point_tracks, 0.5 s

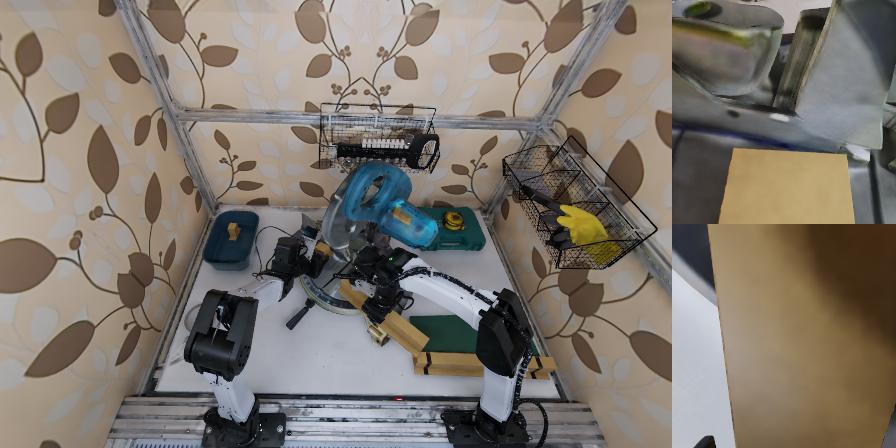R 127 254 850, -3 66 75, 67 -55 51, 64. L -49 106 954, 56 -16 82, 82 29 -50, 38. Camera 909, 2 -65 -76
0: (386.4, 291.6, 0.760)
1: (371.2, 322.3, 0.828)
2: (388.4, 301.9, 0.871)
10: (296.5, 266.9, 0.857)
11: (328.2, 259.6, 0.940)
12: (314.1, 253.4, 0.969)

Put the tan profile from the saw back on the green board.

0: (387.4, 290.7, 0.755)
1: (372.3, 321.2, 0.826)
2: (389.7, 300.7, 0.867)
10: (272.5, 257.0, 0.834)
11: (303.8, 248.7, 0.924)
12: (297.9, 245.9, 0.937)
